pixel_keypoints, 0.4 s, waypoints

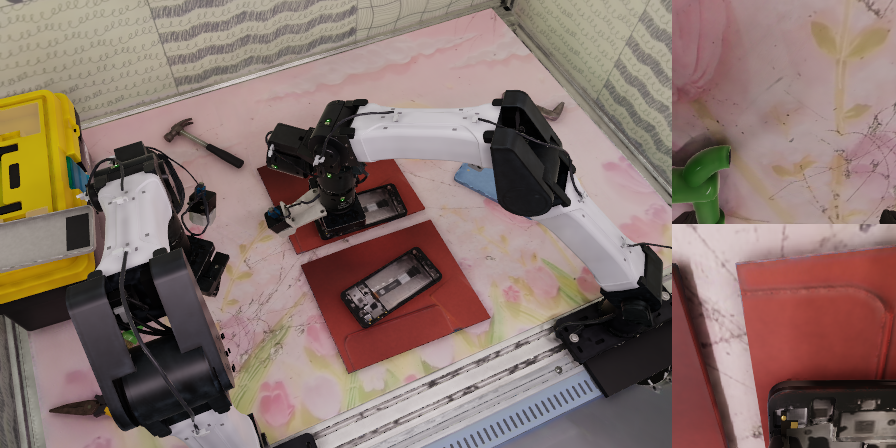R 2 5 941, 1 52 86, -31 -81 49, 3. L -225 85 823, 0 53 85, 95 25 -16, 89. Camera 837, 0 -52 -86

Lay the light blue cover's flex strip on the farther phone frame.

R501445502502512503499500500 L330524500385601500317569501
